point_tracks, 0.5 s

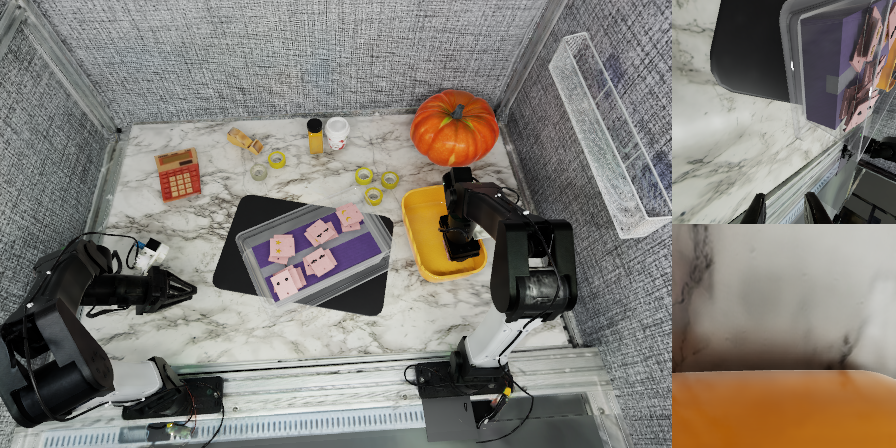R 297 58 956, 19 44 88, 15 87 -47, 55. L -311 145 816, 75 16 65, 62 -50 -60, 24. Camera 889, 0 -48 -88
0: (461.0, 226.1, 0.851)
1: (451.9, 234.1, 0.974)
2: (461.0, 261.5, 0.938)
10: (125.6, 289.9, 0.739)
11: (192.4, 288.5, 0.803)
12: (184.1, 296.8, 0.830)

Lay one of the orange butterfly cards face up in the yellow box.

0: (461.0, 226.1, 0.850)
1: (453.8, 235.2, 0.971)
2: (461.9, 260.6, 0.938)
10: (125.6, 289.9, 0.739)
11: (192.5, 288.5, 0.803)
12: (184.1, 296.9, 0.830)
